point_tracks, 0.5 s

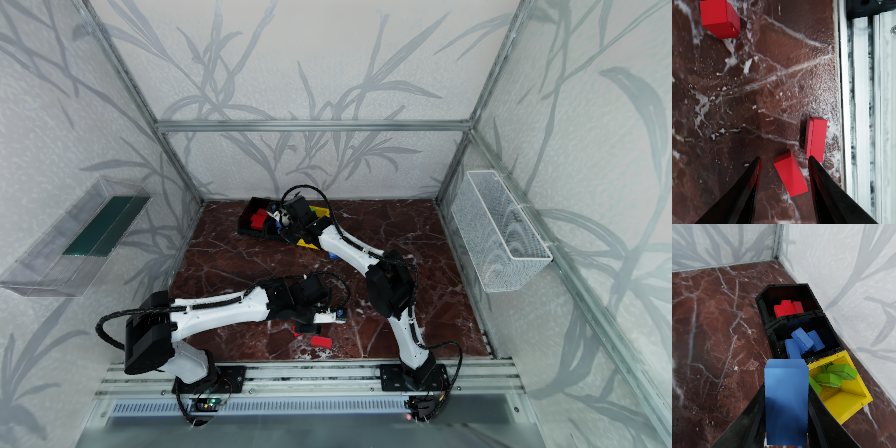R -173 9 895, -53 -3 84, 53 -79 31, 31. L -50 298 775, 35 54 77, -7 83 -55, 48. Camera 881, 0 -63 -77
0: (301.4, 227.8, 0.794)
1: (283.0, 232.2, 0.887)
2: (291.5, 220.9, 0.903)
10: (301.8, 310.1, 0.683)
11: (318.4, 332.7, 0.756)
12: (320.8, 309.6, 0.793)

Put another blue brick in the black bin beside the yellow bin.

0: (293.5, 221.3, 0.888)
1: (276.3, 220.1, 0.977)
2: (279.4, 213.6, 0.981)
10: (307.7, 324.4, 0.672)
11: (321.2, 347.9, 0.743)
12: (325.3, 324.0, 0.781)
